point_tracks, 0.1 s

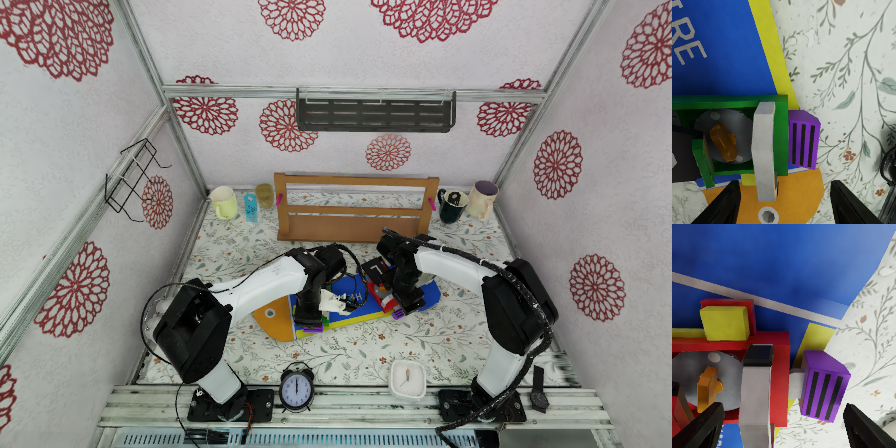R 180 219 886, -1 65 76, 49 66 -57, 85. L -66 243 823, -1 64 77, -5 77 -64, 63. Camera 876, 1 -64 -77
0: (405.7, 278.0, 0.795)
1: (387.7, 285.5, 0.916)
2: (409.5, 314.6, 0.857)
10: (309.1, 293.7, 0.731)
11: (310.0, 329.5, 0.797)
12: (313.1, 299.9, 0.850)

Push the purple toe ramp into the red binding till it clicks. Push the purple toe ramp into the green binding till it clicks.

0: (407.1, 280.0, 0.794)
1: (388.5, 286.7, 0.915)
2: (410.7, 316.5, 0.855)
10: (309.0, 293.7, 0.730)
11: (309.9, 329.7, 0.796)
12: (313.1, 299.8, 0.850)
